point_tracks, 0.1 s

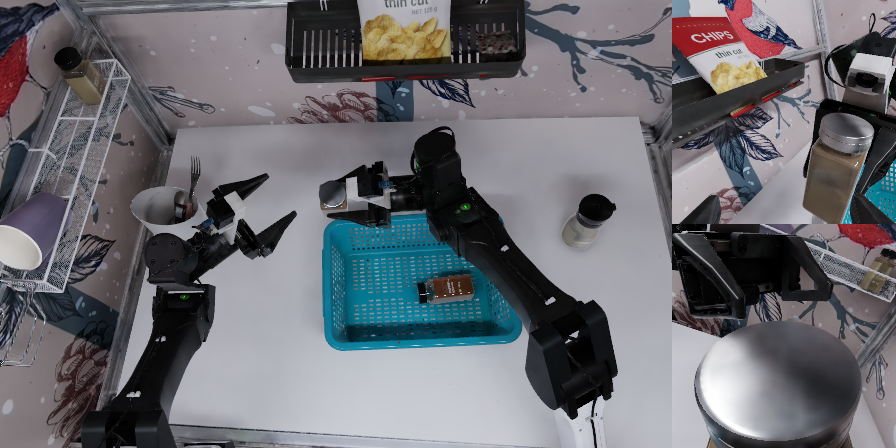R -2 -39 885, -98 8 20, -6 -99 12, 43. L -96 -40 843, 79 -60 7, 61 77 -18, 70. Camera 1057, -10 -44 -89
0: (407.4, 193.7, 0.861)
1: (335.8, 219.3, 0.881)
2: (333.7, 181.7, 0.889)
10: (213.3, 244.9, 0.834)
11: (291.9, 220.8, 0.835)
12: (258.5, 177.1, 0.851)

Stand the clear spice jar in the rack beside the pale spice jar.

0: (407.4, 193.6, 0.860)
1: (335.0, 206.3, 0.884)
2: (334.4, 194.4, 0.886)
10: (215.4, 252.5, 0.827)
11: (296.6, 236.2, 0.824)
12: (266.7, 187.4, 0.836)
